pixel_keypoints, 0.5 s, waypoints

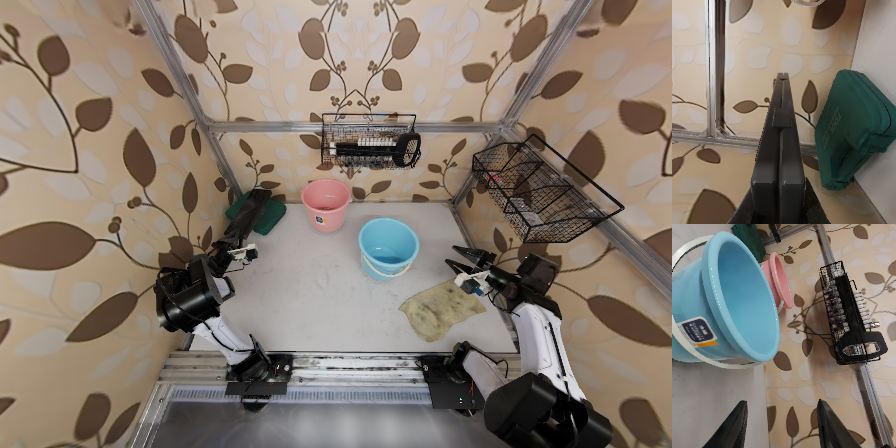R 361 97 628, -70 -45 56, 13 -85 -52, 47. L -371 37 780, 21 -78 59, 11 61 78, 23. Camera 798, 0 -63 -78

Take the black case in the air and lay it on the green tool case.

R649584581606557562614540560 L396539607406504587404499611
